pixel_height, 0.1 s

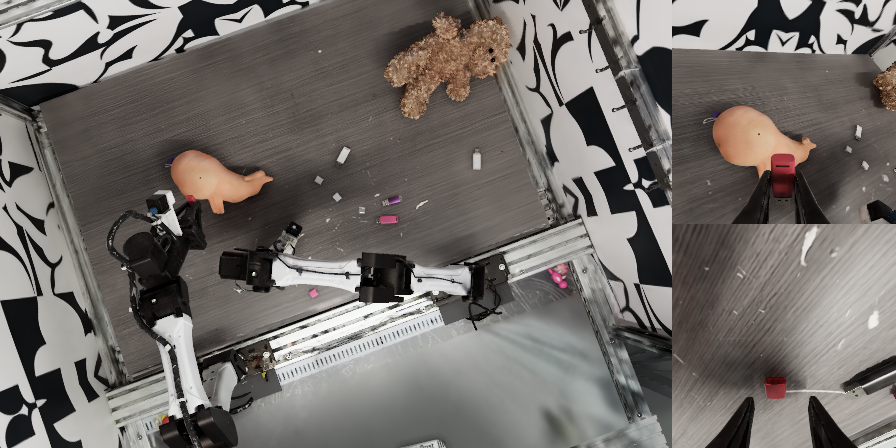R -153 1362 -37, -1 100 -3, 86 -1 -50, 41. L -309 1186 97, 19 55 81, 95 -30 -3, 17. Camera 1389, 0 100 5, 100 0 0

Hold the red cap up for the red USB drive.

R277265014502500498501 L193207203500500500493
